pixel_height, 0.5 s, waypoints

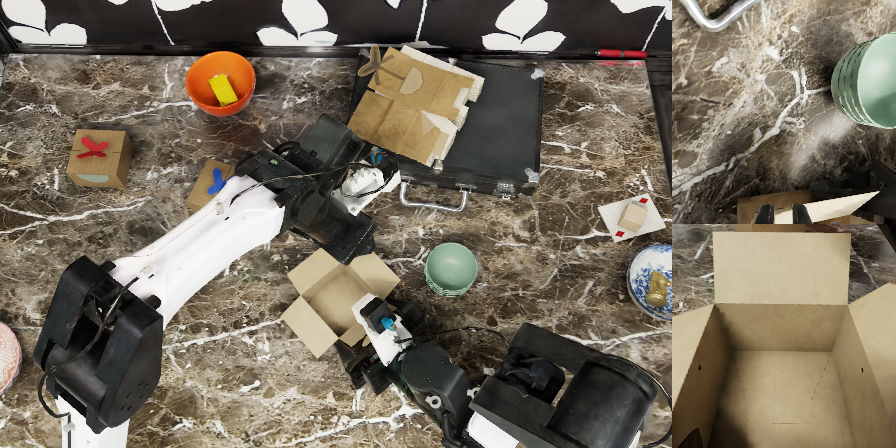R 15 918 252, -61 37 70, 75 0 66, 83. L 22 850 343, 48 88 2, 64 -33 -69, 10. Camera 939, -2 92 40, 100 2 0

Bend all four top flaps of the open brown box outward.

R358323021500499500498 L364255082495504503499
